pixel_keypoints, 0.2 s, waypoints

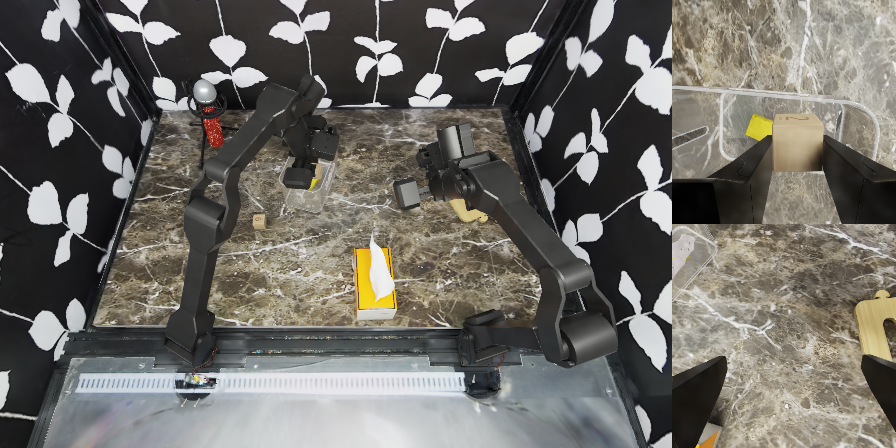R 200 -84 821, -16 -7 98, 95 -27 14, 86. L -56 -141 912, 23 38 90, -21 92 -34, 24. Camera 859, -1 -49 -87

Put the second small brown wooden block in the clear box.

R614441500569453501609436500 L464379521478427521479417513
